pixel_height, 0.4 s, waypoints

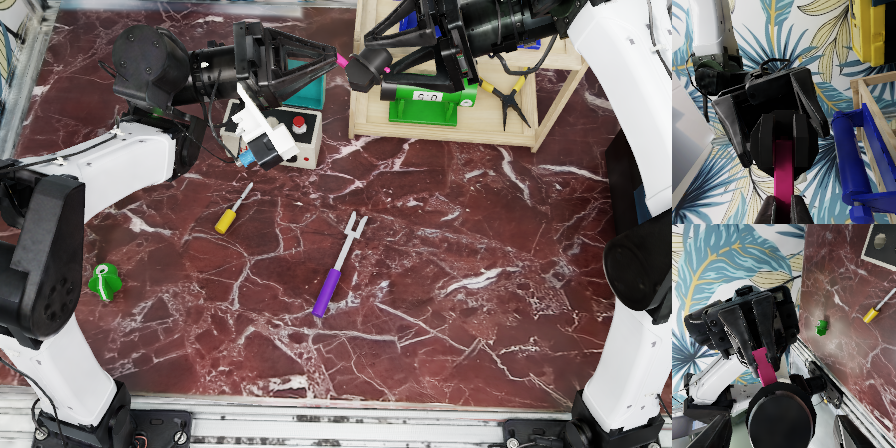R 57 503 420, -92 39 -5, 39 92 1, 56. L -8 513 425, 99 -16 5, 14 96 26, 10. Camera 822, 1 91 41, 100 -1 0

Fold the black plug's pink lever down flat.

R377058315501502500499 L326059309500500500490
